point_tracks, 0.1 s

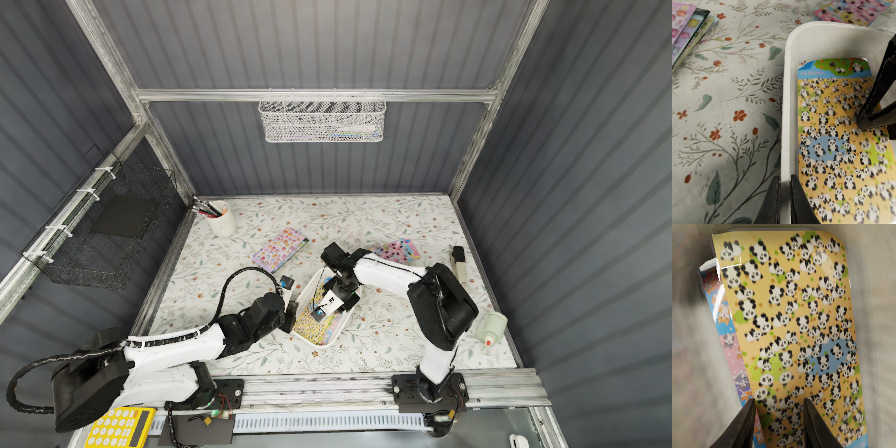R -11 259 858, -31 69 65, -73 -62 30, 35. L -128 249 843, 42 -8 90, 87 31 -38, 6. Camera 876, 0 -64 -77
0: (345.5, 286.2, 0.780)
1: (339.0, 313.3, 0.850)
2: (326.2, 300.8, 0.866)
10: (269.1, 320.7, 0.735)
11: (297.7, 306.9, 0.838)
12: (290.8, 303.3, 0.848)

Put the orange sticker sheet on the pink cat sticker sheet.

0: (348.6, 286.8, 0.768)
1: (337.0, 312.0, 0.841)
2: (323.7, 300.0, 0.847)
10: (269.1, 320.8, 0.735)
11: (297.7, 307.6, 0.838)
12: (292.5, 304.6, 0.846)
